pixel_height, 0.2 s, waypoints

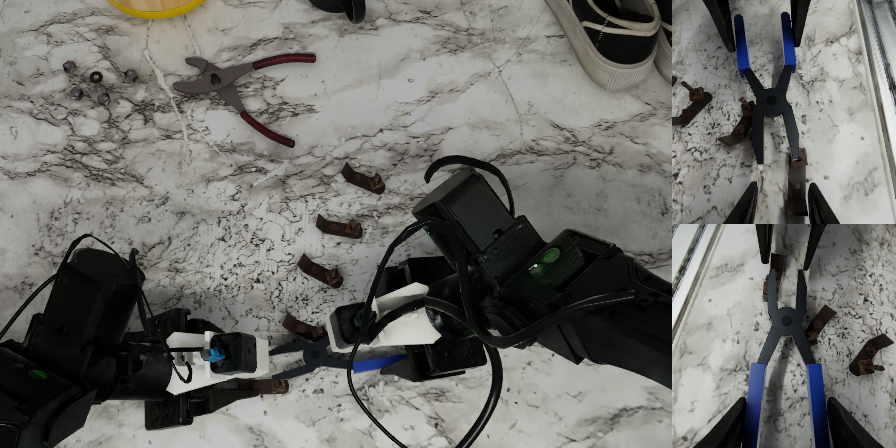R 36 810 184, -59 80 -8, -23 -8 97, 57. L -102 827 154, 76 64 10, 7 7 -99, 35. Camera 858, -1 94 35, 100 1 0

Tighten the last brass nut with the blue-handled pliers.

R383340050498498503496 L243372031500500500501
